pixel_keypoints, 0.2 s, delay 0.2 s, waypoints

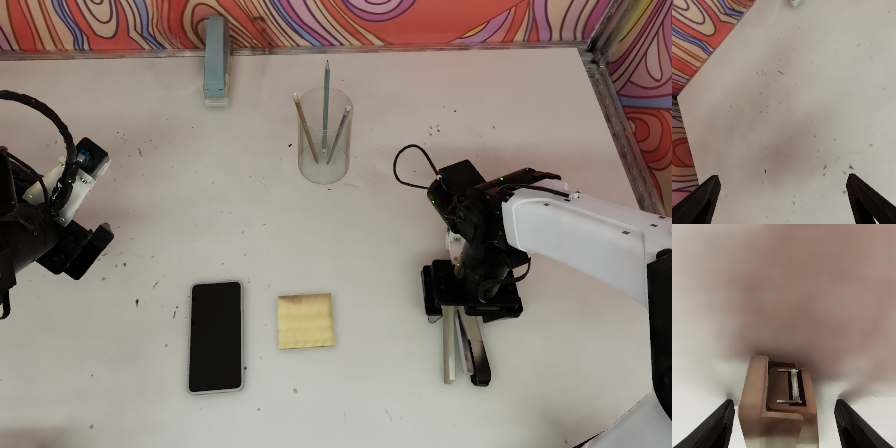R 172 126 742, -3 61 79, 100 2 3, 73. L -333 -21 668, -4 -29 96, 76 61 21, 91. Camera 723, 4 -47 -88

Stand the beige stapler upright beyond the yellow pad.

R643563500612634501633634499 L184521500274518501194431498
